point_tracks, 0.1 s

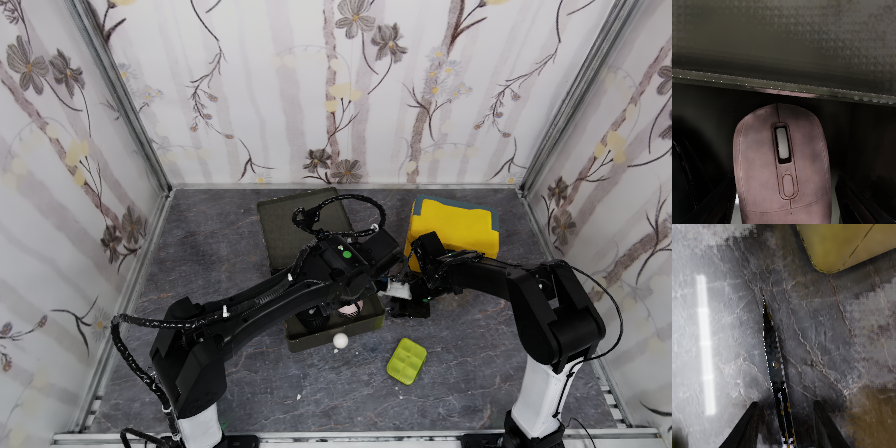R 151 209 956, -48 52 70, 9 -77 64, 37. L 16 141 803, -3 27 96, 91 -39 14, 68. Camera 886, 1 -63 -78
0: (427.2, 287.9, 0.872)
1: (396.2, 317.9, 0.938)
2: (395.9, 297.3, 0.974)
10: (347.0, 284.2, 0.687)
11: (362.7, 282.5, 0.809)
12: (324.6, 299.9, 0.797)

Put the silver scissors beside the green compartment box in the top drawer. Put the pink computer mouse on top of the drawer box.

0: (428.2, 290.9, 0.878)
1: (397.7, 320.6, 0.944)
2: (397.4, 300.4, 0.980)
10: (347.4, 285.1, 0.686)
11: (362.8, 283.0, 0.808)
12: (324.8, 300.3, 0.796)
